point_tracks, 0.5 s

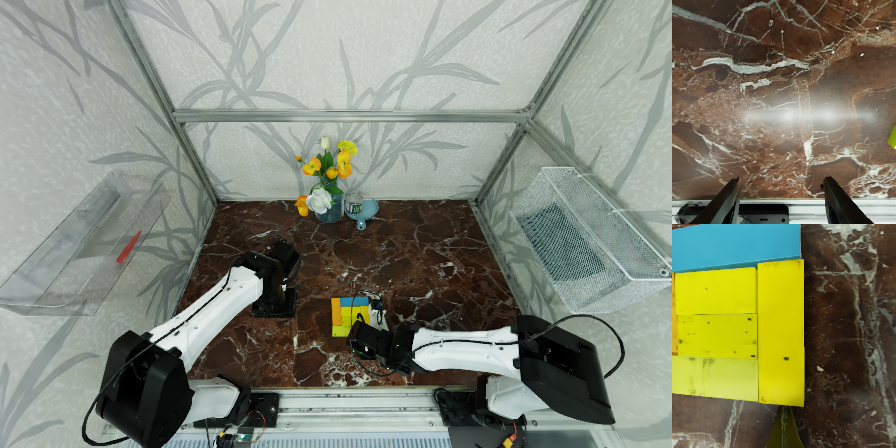R 96 339 734, -16 28 95, 99 10 14, 0. L -155 247 698, -1 64 77, 100 0 1, 60. Camera 796, 0 -64 -77
0: (382.9, 348.6, 0.620)
1: (365.8, 340.7, 0.733)
2: (372.4, 340.9, 0.735)
10: (271.5, 294.8, 0.606)
11: (294.2, 313.2, 0.699)
12: (265.3, 313.4, 0.698)

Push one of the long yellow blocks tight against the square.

0: (382.7, 349.7, 0.616)
1: (365.0, 341.2, 0.728)
2: (371.9, 341.5, 0.731)
10: (271.4, 294.7, 0.606)
11: (294.3, 313.1, 0.698)
12: (265.2, 313.4, 0.698)
